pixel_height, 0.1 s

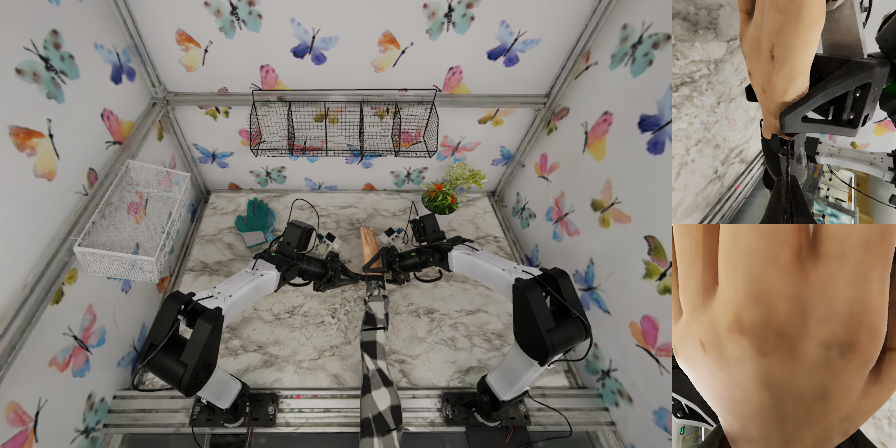R 107 733 423, -86 50 -3, 50 86 4, 61. L 49 696 383, 91 41 -2, 41 -91 -1, 2. Camera 881, 1 78 63, 100 -1 0

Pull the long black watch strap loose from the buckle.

R375276133497503495460 L352277194497496524498
